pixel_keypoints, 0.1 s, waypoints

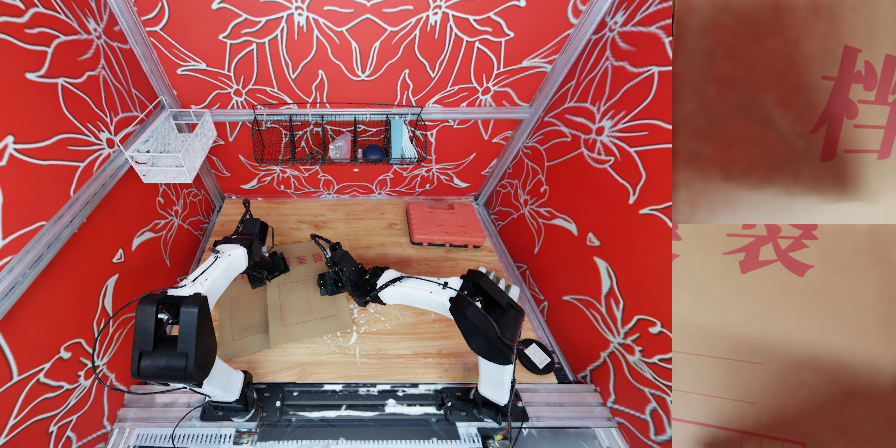R -16 179 805, -42 13 90, 89 -11 44, 76. L -192 163 791, 18 44 88, 89 -46 5, 77. Camera 787, -1 -65 -76

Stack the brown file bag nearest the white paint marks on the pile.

R500579465464577450494566472 L413562477448566473424585487
